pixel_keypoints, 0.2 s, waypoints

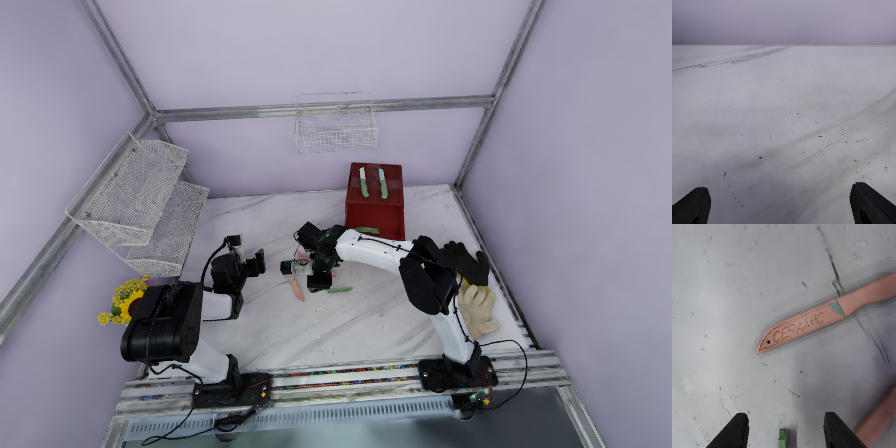R -72 186 850, -32 63 71, -7 -76 64, 45. L -295 99 905, -1 -48 88, 100 -7 -3, 84. Camera 847, -2 -63 -78

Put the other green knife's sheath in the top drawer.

R488558500477603497477572504 L400581503425547510392551501
